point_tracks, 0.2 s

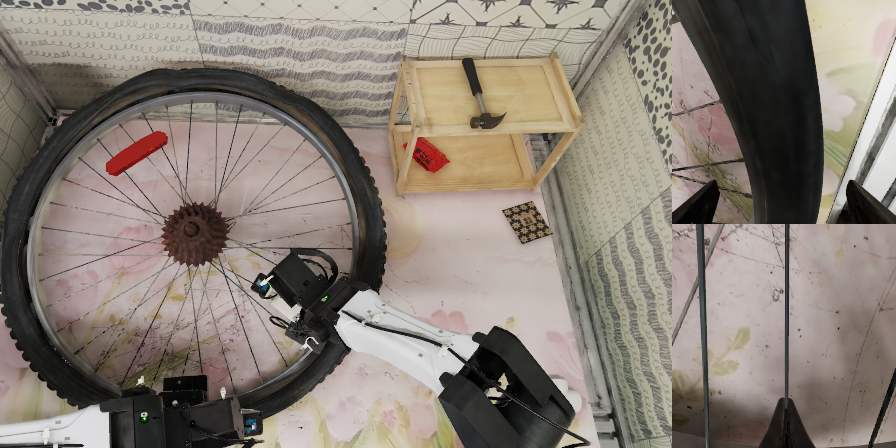R -43 163 851, -16 19 97, 48 -84 25, 3. L -223 310 760, -3 25 97, 5 97 -25, 92. Camera 881, 4 -47 -88
0: (320.5, 315.6, 0.735)
1: (308.2, 321.8, 0.848)
2: (314.7, 310.3, 0.854)
10: (172.2, 433.2, 0.643)
11: (194.1, 458.9, 0.746)
12: (195.6, 382.9, 0.774)

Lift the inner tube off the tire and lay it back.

0: (333.7, 288.3, 0.746)
1: (320.3, 299.5, 0.859)
2: (323.9, 288.8, 0.864)
10: (170.7, 433.2, 0.634)
11: (196.0, 459.6, 0.736)
12: (196.4, 382.1, 0.764)
